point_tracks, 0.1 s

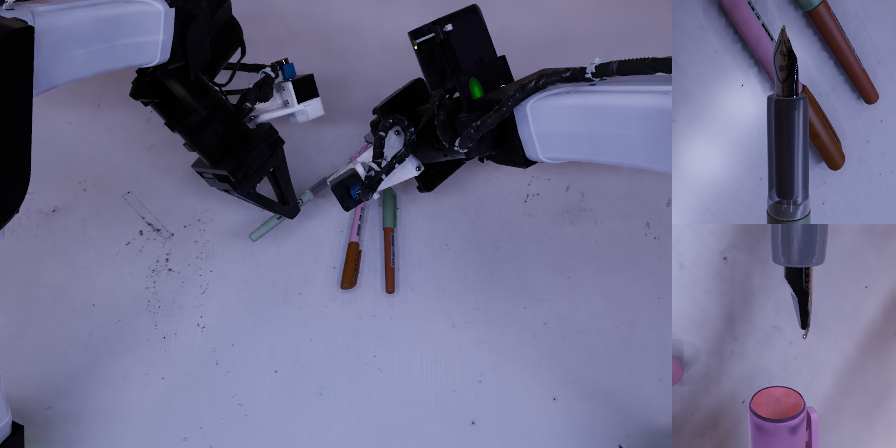R 50 -89 794, -45 2 89, -52 -81 -25, 17. L -55 -20 749, 60 66 45, 52 11 -84, 10. Camera 695, 0 -53 -85
0: (443.9, 130.6, 0.687)
1: (388.9, 158.7, 0.799)
2: (372.4, 131.2, 0.789)
10: (206.8, 122.2, 0.695)
11: (290.5, 206.1, 0.736)
12: (277.3, 203.6, 0.762)

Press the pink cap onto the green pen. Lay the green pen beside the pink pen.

0: (441.7, 124.5, 0.681)
1: (383.0, 144.9, 0.791)
2: (373.5, 128.8, 0.785)
10: (203.8, 117.6, 0.687)
11: (287.6, 200.8, 0.733)
12: (278.9, 199.5, 0.750)
